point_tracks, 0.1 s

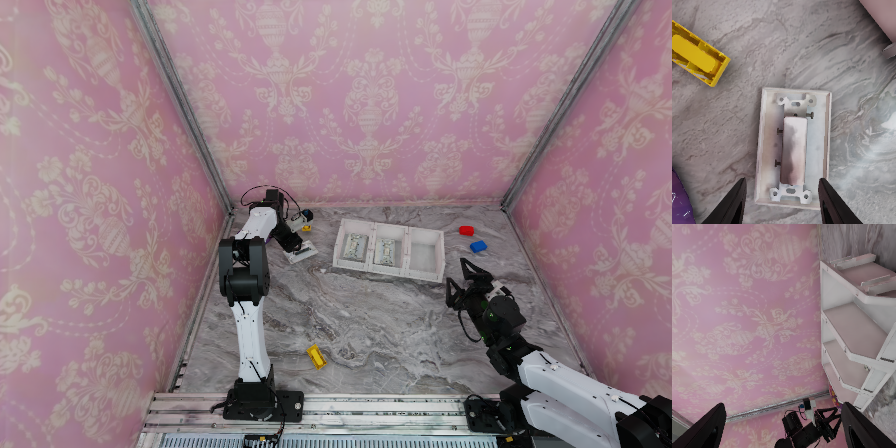R 331 130 802, -16 -67 72, -20 74 64, 80. L -149 68 1040, 26 43 87, 62 62 -49, 49. Camera 897, -3 -65 -76
0: (479.9, 310.7, 0.716)
1: (466.2, 259.6, 0.770)
2: (449.2, 282.9, 0.835)
10: (279.5, 229.4, 0.936)
11: (299.4, 249.8, 1.023)
12: (288.6, 237.0, 1.057)

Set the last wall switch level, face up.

0: (479.9, 310.7, 0.716)
1: (466.3, 259.6, 0.770)
2: (449.2, 282.8, 0.835)
10: (279.3, 228.6, 0.934)
11: (300.5, 249.1, 1.018)
12: (290.1, 236.0, 1.054)
